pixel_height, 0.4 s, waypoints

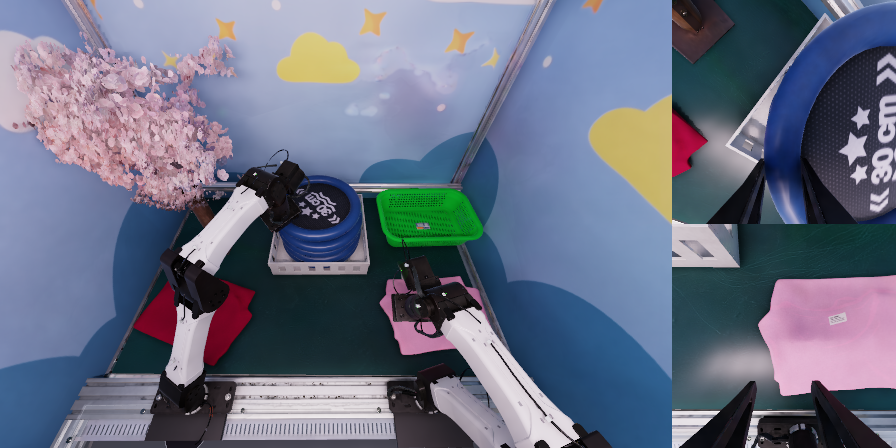R 206 672 243, 1 96 29, 100 -1 0, 59. L -157 593 487, -7 93 35, 77 -17 62, 37. Camera 795, 1 77 63, 100 -1 0

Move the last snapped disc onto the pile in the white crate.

R407309123500500500501 L287226189503500499482
